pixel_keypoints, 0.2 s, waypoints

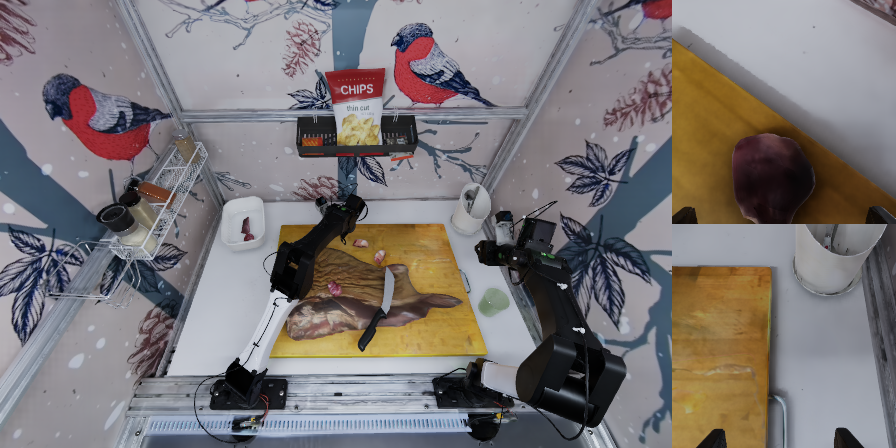R 457 75 821, 1 -7 100, 100 0 -1, 53. L -38 15 1047, -40 7 91, 80 -47 39, 84. Camera 876, -1 -65 -76

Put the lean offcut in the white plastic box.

R676548500637537500663537500 L501508534501501532477521529
